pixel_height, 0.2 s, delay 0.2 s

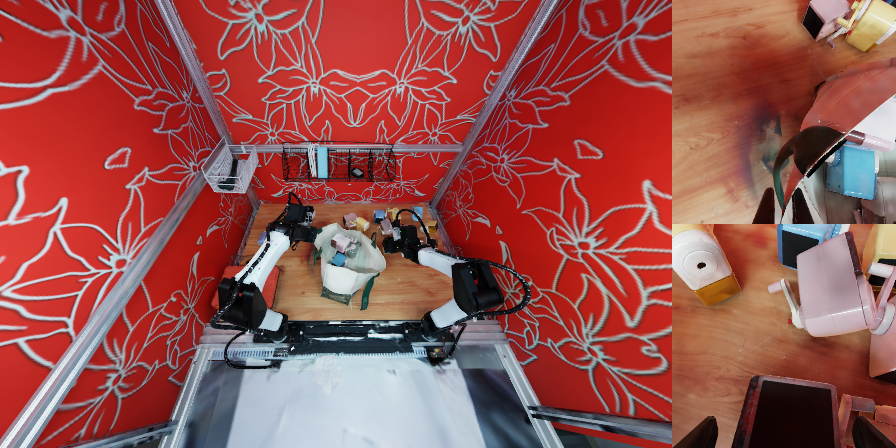R 288 802 547, -17 71 69, 97 0 24, 81. L -103 681 502, 28 81 51, 94 -13 -31, 10. Camera 879, 0 77 64, 100 -1 0

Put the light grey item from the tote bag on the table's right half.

R397238153496499499501 L312235198500500500490
